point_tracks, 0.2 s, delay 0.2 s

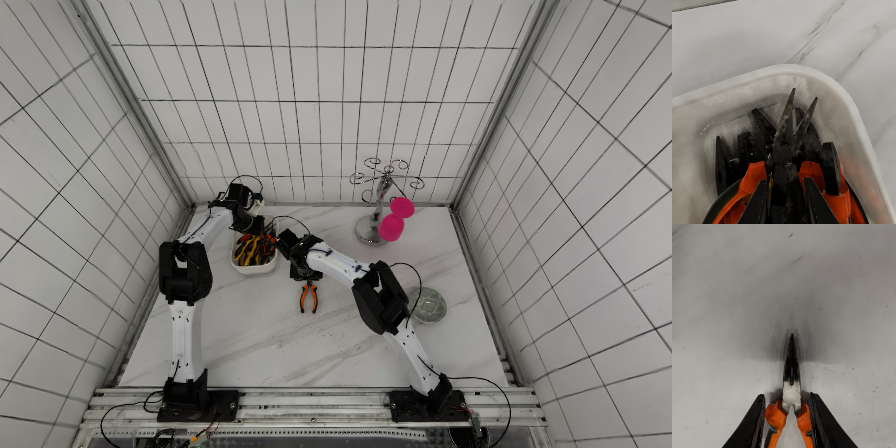R -94 170 962, -3 38 92, 100 2 3, 33. L -287 21 1060, 19 27 94, 96 13 -24, 23. Camera 899, 0 -65 -76
0: (305.9, 265.3, 0.851)
1: (300.4, 274.0, 0.961)
2: (316.0, 274.3, 0.963)
10: (243.4, 220.6, 0.947)
11: (264.7, 230.4, 1.055)
12: (254.3, 228.8, 1.065)

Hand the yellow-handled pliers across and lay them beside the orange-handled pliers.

0: (307.7, 260.5, 0.818)
1: (300.2, 267.9, 0.929)
2: (316.7, 268.6, 0.933)
10: (242.0, 215.1, 0.931)
11: (262.0, 222.8, 1.043)
12: (257.2, 222.0, 1.048)
